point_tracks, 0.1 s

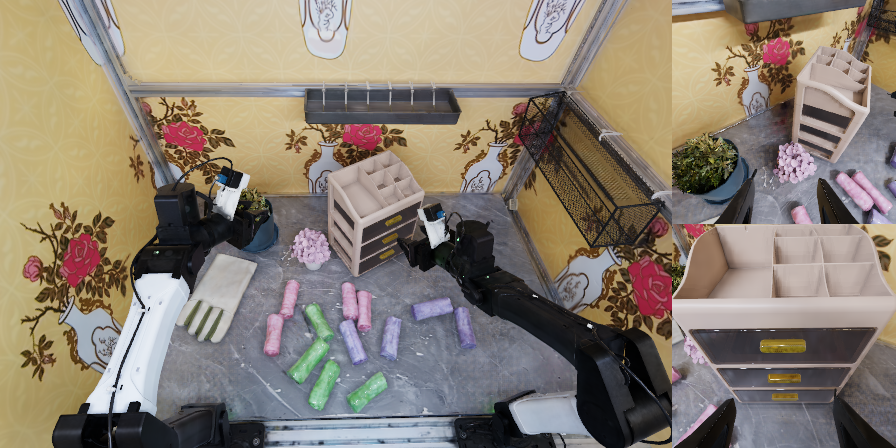R 187 30 856, -50 -37 78, 84 -40 36, 69. L -170 -29 737, 52 -36 78, 83 42 -36, 45. Camera 885, 1 -65 -76
0: (450.6, 258.1, 0.762)
1: (398.8, 244.0, 0.840)
2: (427.0, 228.8, 0.872)
10: (209.2, 231.8, 0.644)
11: (266.8, 216.7, 0.725)
12: (243.5, 204.1, 0.749)

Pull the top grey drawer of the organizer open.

0: (440.1, 252.0, 0.782)
1: (390.5, 238.6, 0.860)
2: (418.4, 224.0, 0.892)
10: (209.2, 231.8, 0.644)
11: (266.7, 216.7, 0.725)
12: (243.6, 204.1, 0.749)
